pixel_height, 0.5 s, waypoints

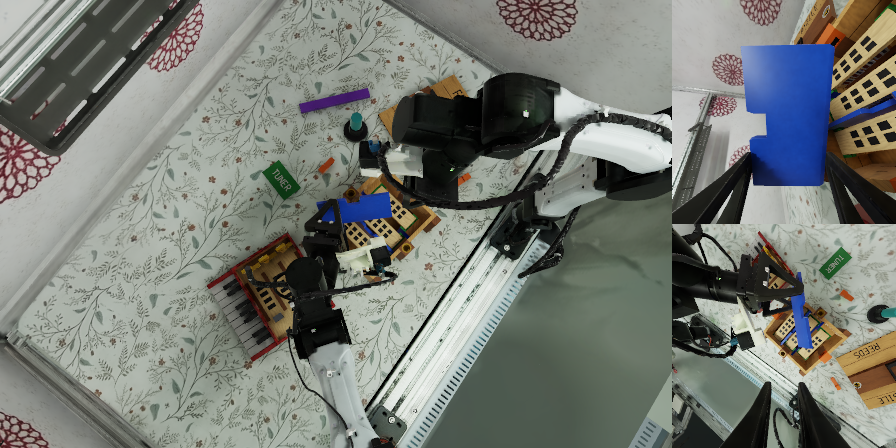R 118 696 181, -31 92 -23, 9 27 96, 26. L -1 827 169, 21 35 91, 17 90 -39, 74. Camera 985, 0 98 19, 100 0 0

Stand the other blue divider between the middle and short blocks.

R405199269501501498501 L351223188518524517490
